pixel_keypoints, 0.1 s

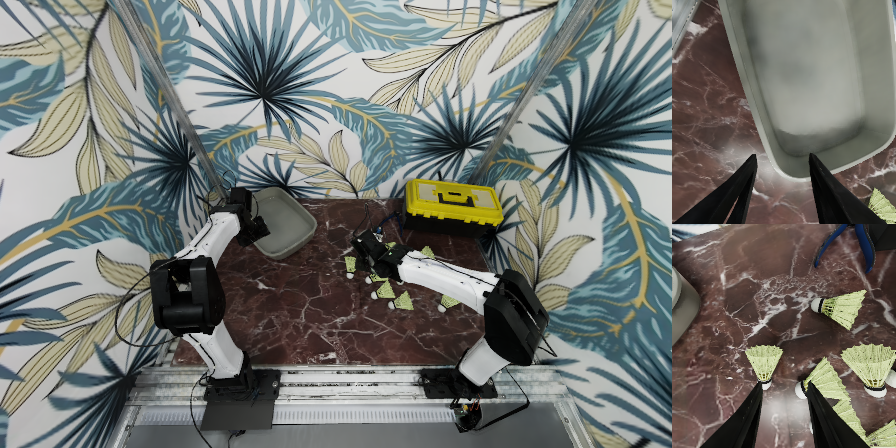R 107 126 785, -6 9 99, 98 20 4, 46. L -279 45 823, -1 27 96, 87 -48 14, 54. Camera 798, 2 -62 -78

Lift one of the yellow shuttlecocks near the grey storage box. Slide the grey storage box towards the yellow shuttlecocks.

R529558499516556502534562493 L411502512429516504413530497
